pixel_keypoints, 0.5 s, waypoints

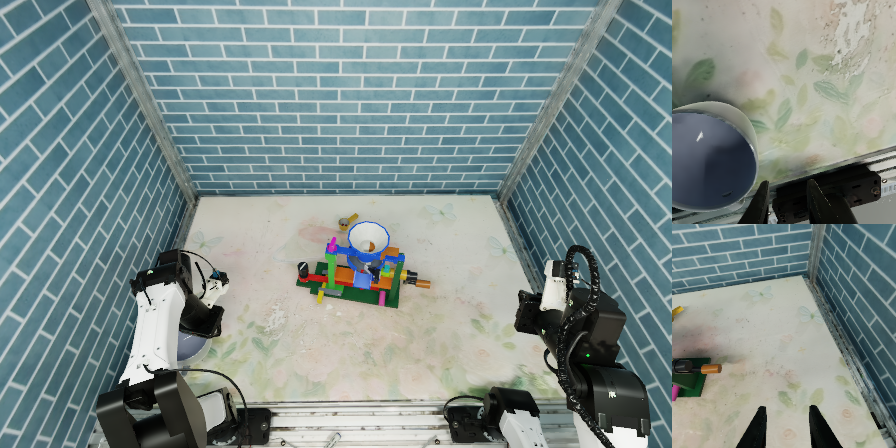R 396 147 675, 16 -31 94, 98 15 -12, 30. L -292 252 784, 10 61 79, 97 13 -23, 28. Camera 903, 1 -64 -77

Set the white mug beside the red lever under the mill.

R721662500679604501708611500 L350636502376672502355663498
